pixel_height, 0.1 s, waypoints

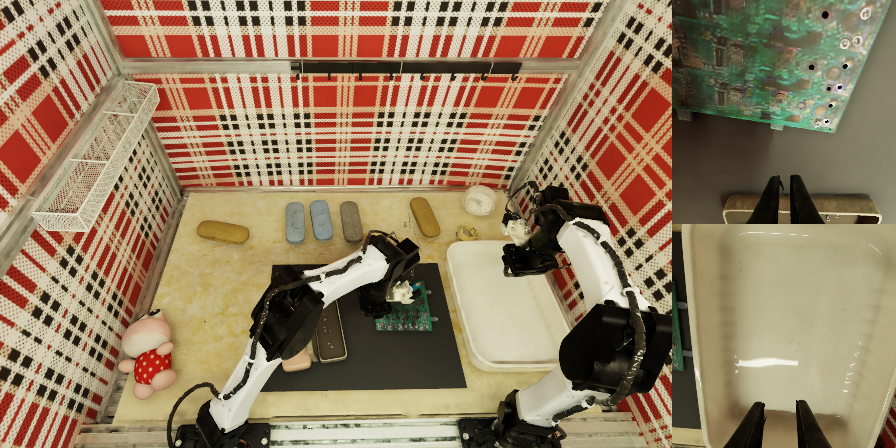R 431 720 452, -2 99 16, 99 0 11, 20. L 96 840 408, -6 100 -1, 17 0 -99, 9. Camera 895, 1 77 64, 100 -1 0

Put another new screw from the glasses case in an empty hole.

R512271175500500499501 L345304071499501505499
